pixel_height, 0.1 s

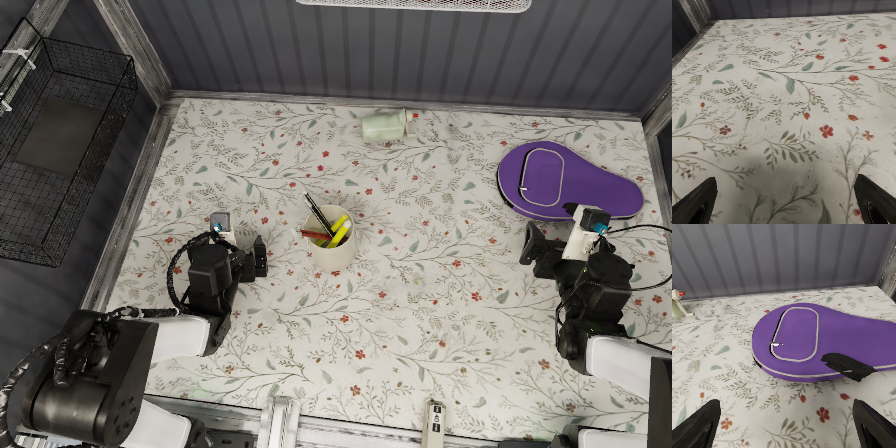R 348 769 361, 8 34 94, 99 10 -12, 94. L -261 821 385, -5 48 87, 100 8 1, 94. Camera 873, -6 89 45, 100 7 0

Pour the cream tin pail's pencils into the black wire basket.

L256263056499501499500
